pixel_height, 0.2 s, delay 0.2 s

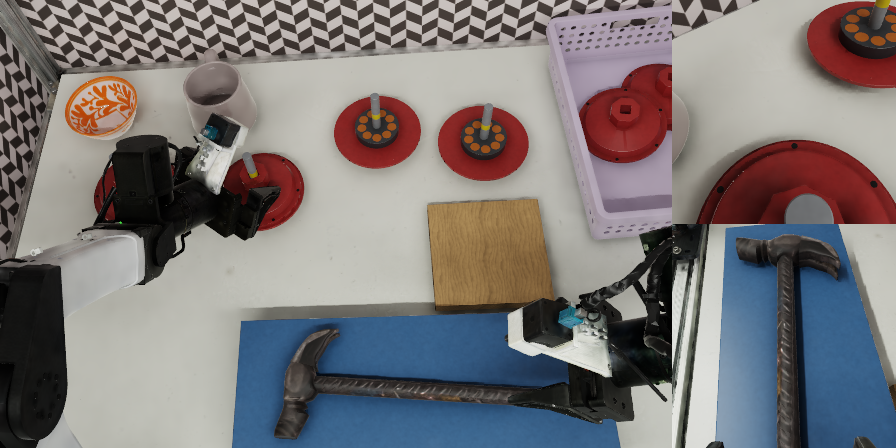R 117 658 181, -80 59 6, 8 2 100, 54. L -197 776 487, 50 55 67, 80 0 -60, 90. Camera 847, -8 88 47, 100 10 0

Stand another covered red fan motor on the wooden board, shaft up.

R523369189500500500501 L249179062498498500501
